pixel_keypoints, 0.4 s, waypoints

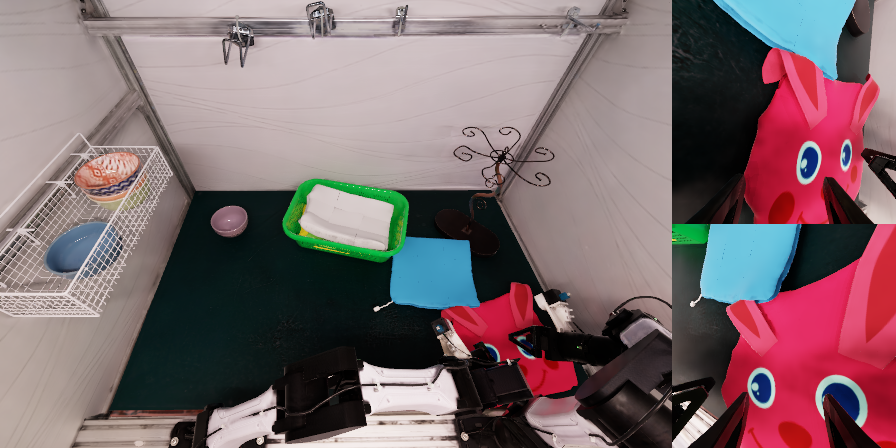R 445 272 708, -46 18 87, 88 21 42, 64. L 308 307 696, 41 0 91, 77 -55 -34, 61. Camera 793, 0 -64 -77

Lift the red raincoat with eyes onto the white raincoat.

R745685500676669502695672498 L625737535642690531609711531
